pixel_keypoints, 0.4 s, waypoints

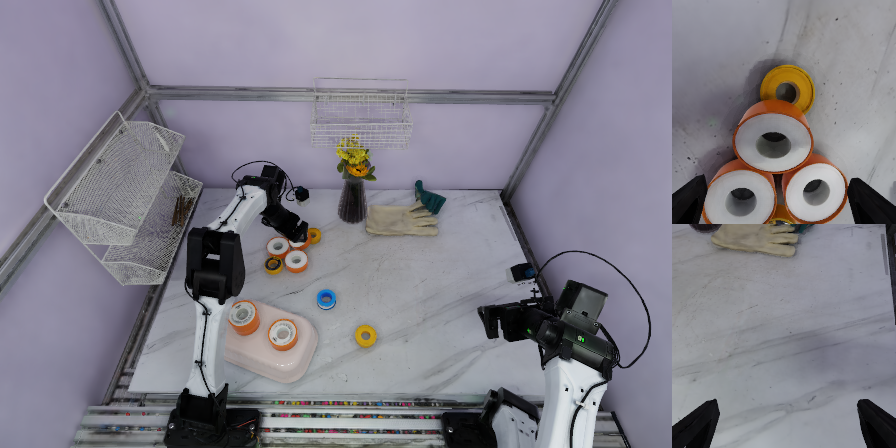R 371 186 748, -11 -7 99, 99 -12 10, 95. L -132 24 1027, 31 47 83, 76 40 -51, 95. Camera 880, 0 -65 -76

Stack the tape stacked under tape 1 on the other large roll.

R705656500641631499692620500 L446493550477532544450508546
